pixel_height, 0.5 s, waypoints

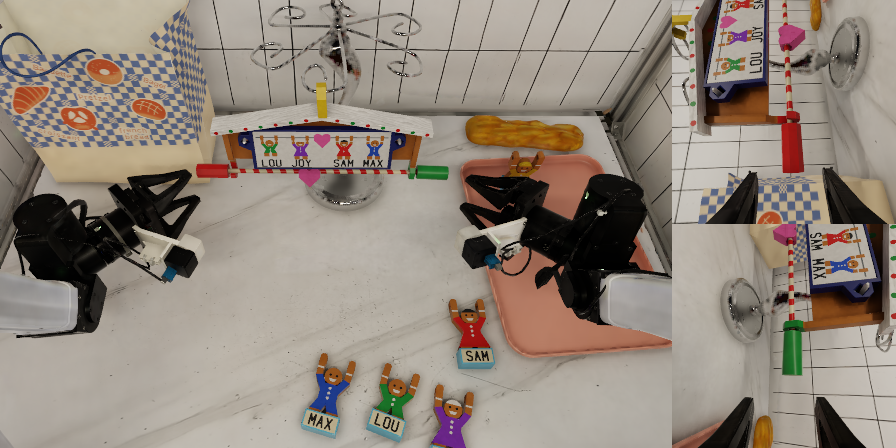R 201 564 428, -70 21 68, 1 -95 30, 46. L -211 563 434, 71 4 70, -2 100 -4, 46. Camera 714, 1 83 56, 100 -1 0

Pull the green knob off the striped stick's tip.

R466187158505498500499 L186190150500500500499
